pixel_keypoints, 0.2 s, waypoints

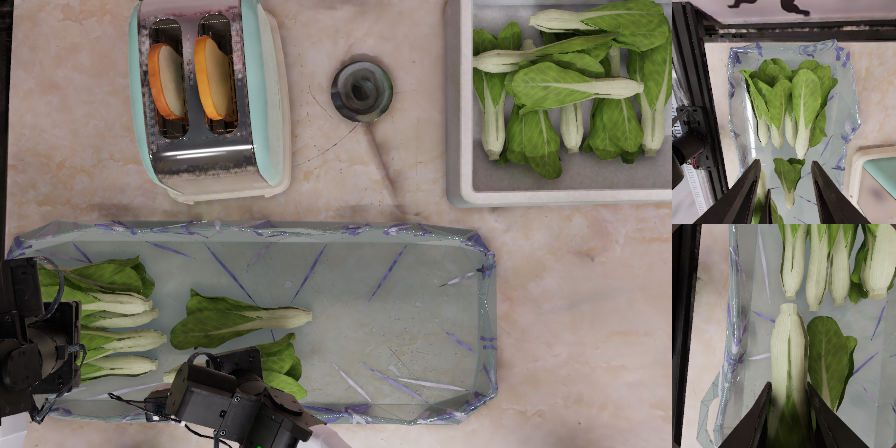R -157 209 879, -39 -4 92, -10 -99 -8, 35. L -341 142 784, -17 5 98, -1 -100 5, 55. Camera 953, -3 -4 -100

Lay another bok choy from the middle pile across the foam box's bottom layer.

R411769475389755477385704477 L200690500230627500229712500
